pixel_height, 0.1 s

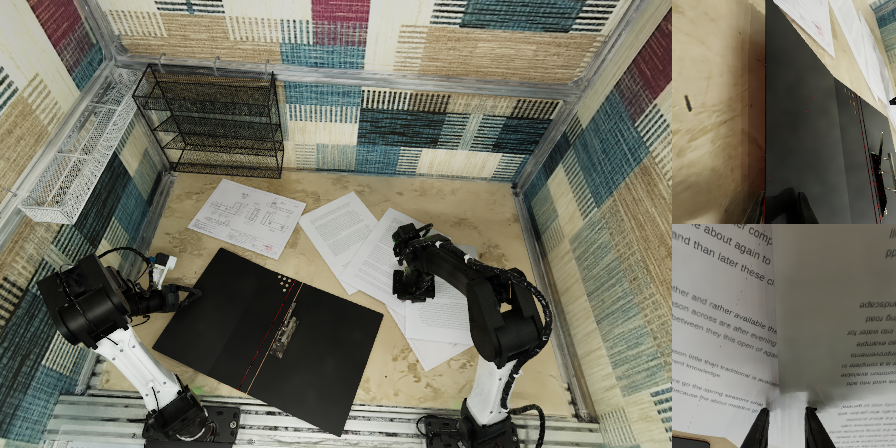R 214 943 417, 1 100 -1, 99 -1 -11, 21. L -345 943 423, 77 49 42, 62 -73 -28, 18. Camera 967, 2 82 57, 100 -3 0

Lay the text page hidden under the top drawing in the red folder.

R407300014500498501499 L195294024500500500496
